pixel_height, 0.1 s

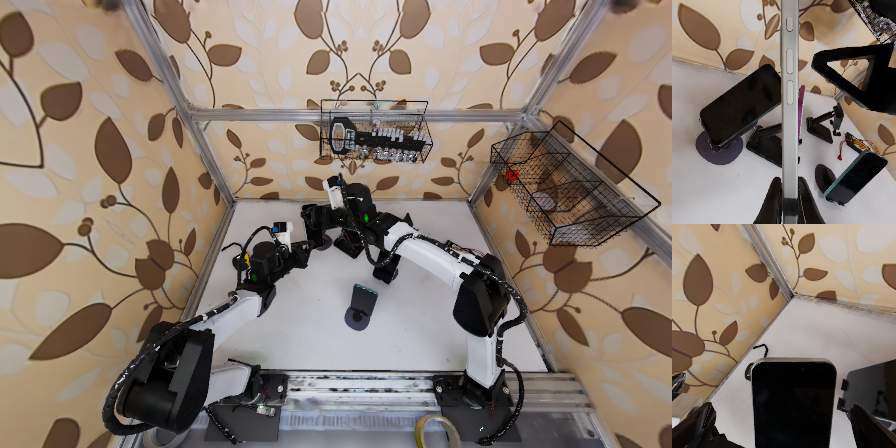R -63 539 491, -75 38 54, 66 48 58, 92. L -86 617 427, 58 25 77, 74 -56 -38, 8. Camera 798, 0 77 64, 100 0 0

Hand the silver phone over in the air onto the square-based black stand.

R313214240498499496501 L310244181500500500492
